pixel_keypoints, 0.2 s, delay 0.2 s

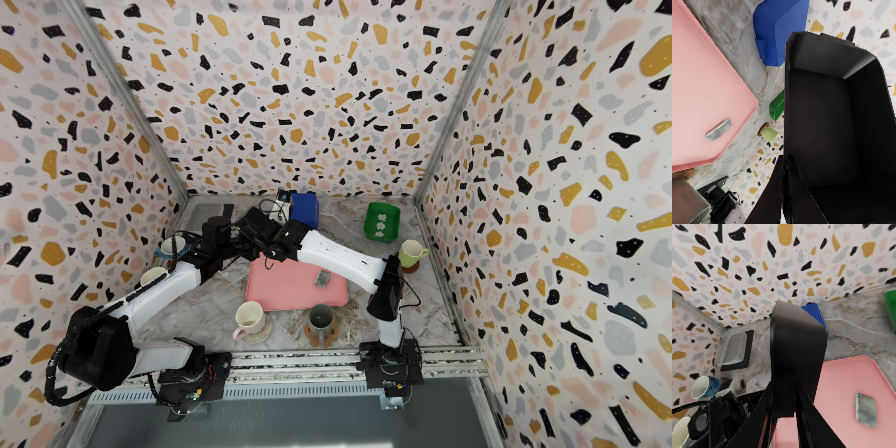R -184 -8 754, -18 -34 92, 93 24 27, 22. L -227 44 826, 63 -20 75, 5 -95 -30, 4. Camera 891, 5 -64 -76

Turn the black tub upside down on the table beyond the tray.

R439519497437495501443497494 L400534499433517500433523497
